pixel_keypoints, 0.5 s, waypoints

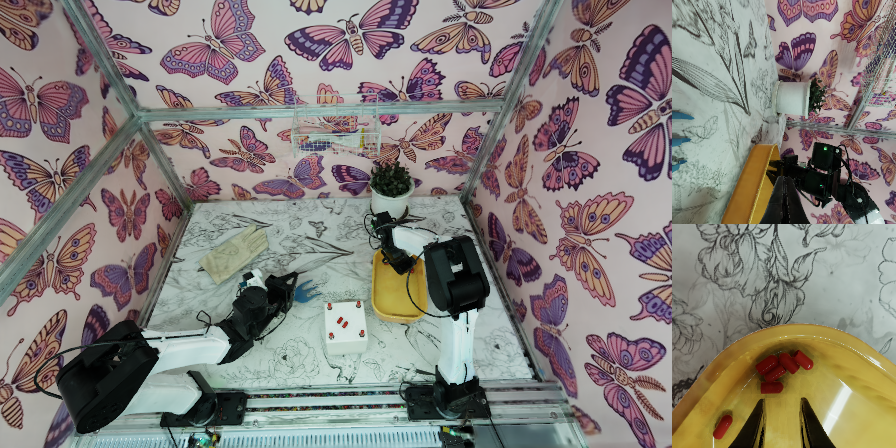R 222 139 975, 36 45 82, 51 64 -58, 25. L -118 146 828, 44 -52 73, 8 -79 -61, 0. Camera 874, -2 -65 -76

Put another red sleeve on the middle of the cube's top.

R558541513562555509569567515 L433623500459573500459581500
